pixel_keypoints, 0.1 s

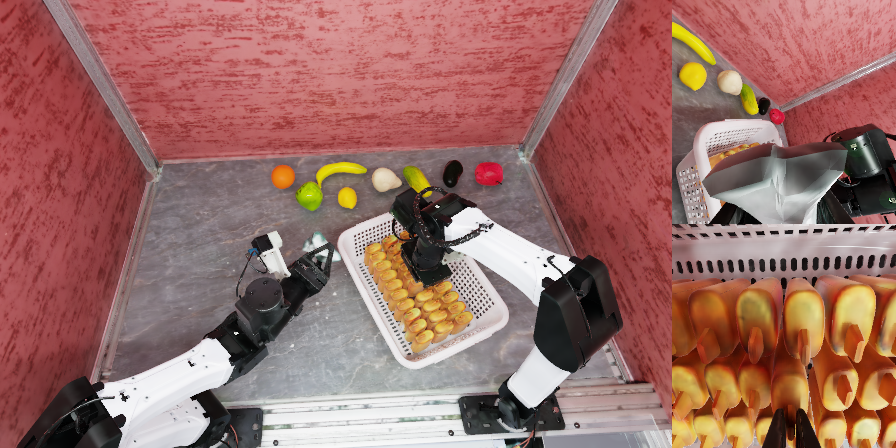R 183 117 863, 1 54 84, 41 77 -49, 5. L -26 56 766, 53 -66 54, 43 -34 -84, 41. Camera 890, -2 -56 -83

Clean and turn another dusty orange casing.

R591546512580581507584591510 L451611500492537506482548494
